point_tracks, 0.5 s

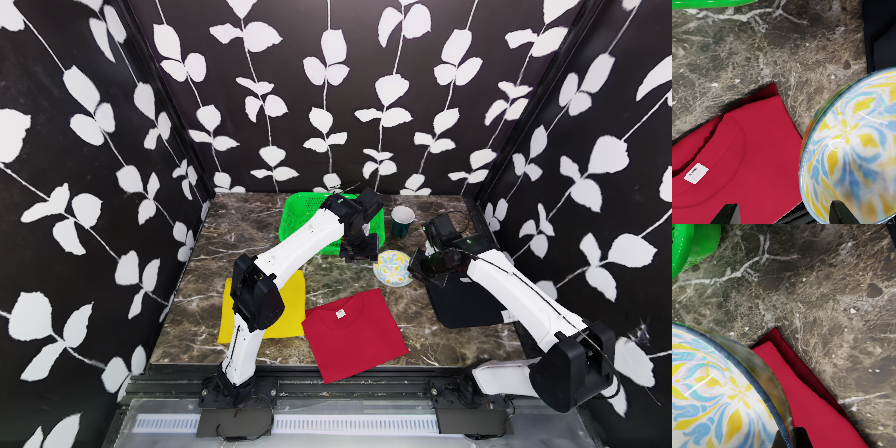R 219 146 797, -28 38 88, 84 54 3, 3. L 88 105 791, 34 58 74, 93 -10 -35, 46. Camera 880, 1 -63 -77
0: (437.8, 264.2, 0.691)
1: (409.2, 272.7, 0.796)
2: (416.0, 277.1, 0.797)
10: (354.7, 238.0, 0.703)
11: (378.5, 260.4, 0.780)
12: (355.9, 261.8, 0.803)

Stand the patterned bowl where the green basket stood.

0: (437.8, 264.3, 0.691)
1: (409.7, 273.1, 0.796)
2: (415.5, 276.9, 0.797)
10: (361.2, 247.2, 0.735)
11: (386.2, 266.1, 0.809)
12: (364.7, 268.1, 0.836)
